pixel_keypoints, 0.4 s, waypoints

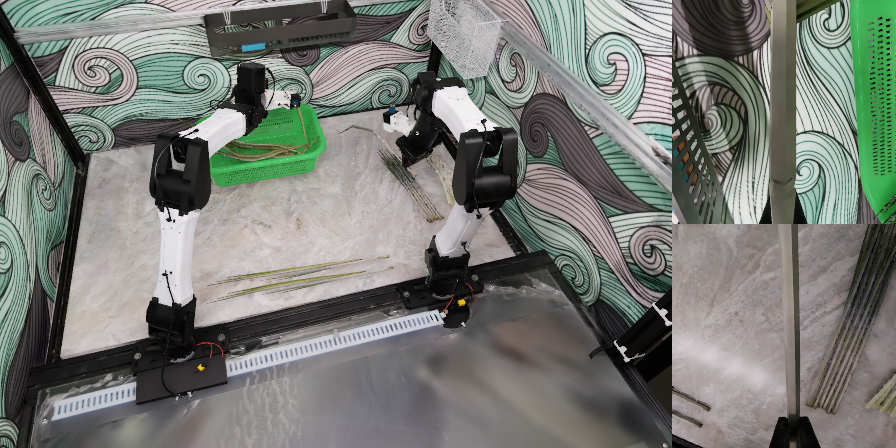R 180 -154 1137, -20 49 85, 76 -47 45, 6. L -213 -363 1212, -10 -52 85, -12 85 51, 2. Camera 929, 0 -66 -75

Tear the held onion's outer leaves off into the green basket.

R591371532576421530582418525 L410334533409324531409316536
